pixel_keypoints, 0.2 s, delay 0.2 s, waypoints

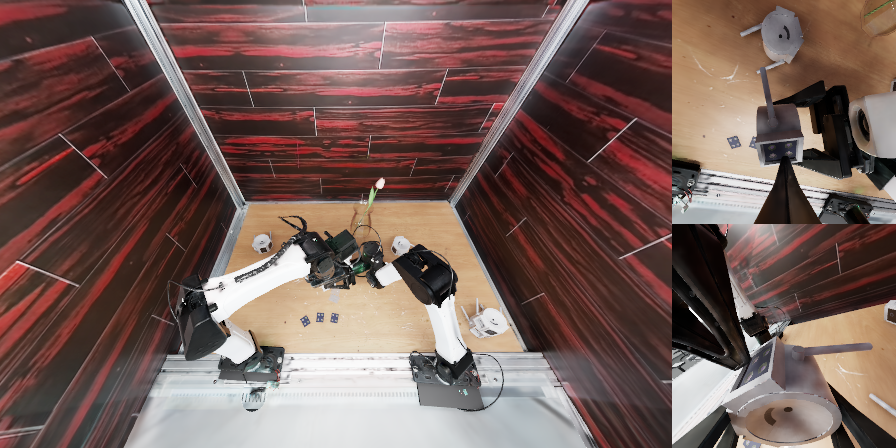R -33 195 717, -92 32 -24, -36 -40 84, 72. L -29 170 663, 4 42 91, 93 -35 12, 0. Camera 795, -1 -63 -78

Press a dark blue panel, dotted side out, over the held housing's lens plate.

R521563500493588525489575477 L488568526494576522488580522
